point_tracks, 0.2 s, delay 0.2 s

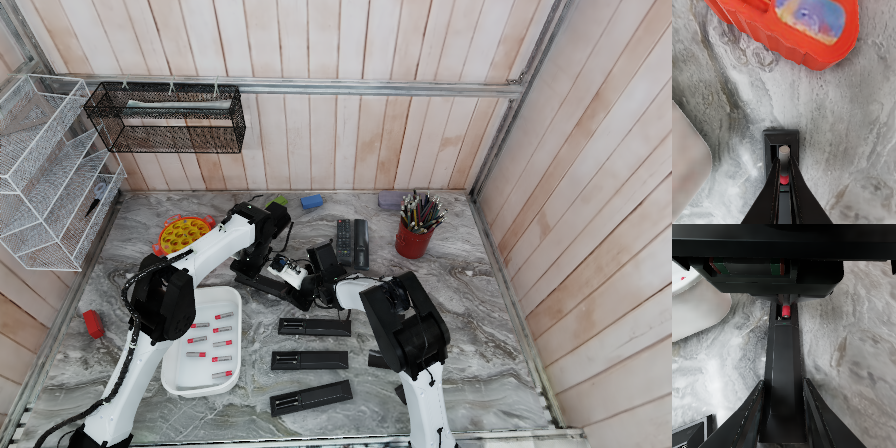R -132 170 971, -73 17 66, 37 -71 60, 40. L -233 127 989, -31 52 80, 38 -70 60, 9. Camera 879, 3 -64 -77
0: (317.4, 286.4, 0.892)
1: (279.8, 299.1, 0.953)
2: (290.2, 280.1, 0.989)
10: (253.8, 251.2, 0.893)
11: (250.6, 267.8, 0.998)
12: (244.8, 276.5, 0.980)

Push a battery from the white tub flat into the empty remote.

0: (317.4, 286.4, 0.892)
1: (280.9, 297.1, 0.957)
2: (289.2, 281.9, 0.986)
10: (258.1, 252.1, 0.892)
11: (253.6, 270.0, 0.994)
12: (249.7, 276.0, 0.982)
